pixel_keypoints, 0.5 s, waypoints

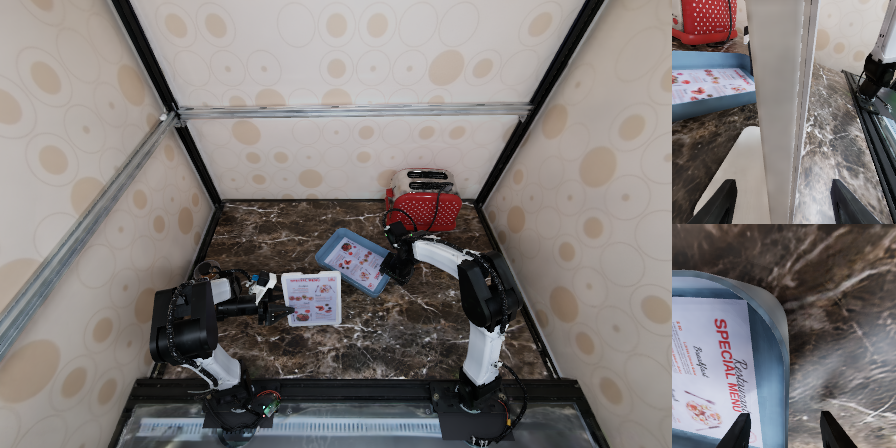R 187 186 961, -15 56 82, 82 54 -22, 47. L -140 231 825, 97 -1 26, 23 52 -82, 62. Camera 884, 0 -64 -76

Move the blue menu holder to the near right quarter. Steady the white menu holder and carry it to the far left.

R565557500551578495556582505 L411621500454620532453612470
